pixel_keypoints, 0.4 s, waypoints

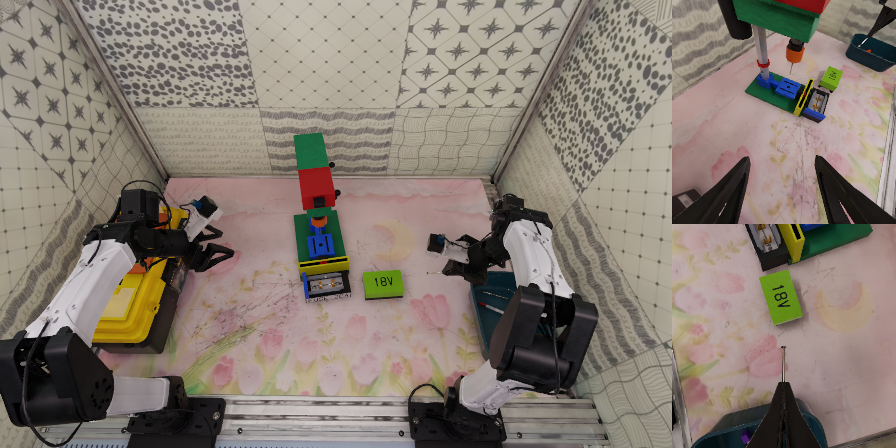R 268 113 827, -42 42 80, 23 -81 55, 2. L -263 46 800, 67 5 74, 56 62 -55, 67. Camera 883, 0 -60 -80

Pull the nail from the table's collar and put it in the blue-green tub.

R675542499640577506641570501 L308515497370537508349507513
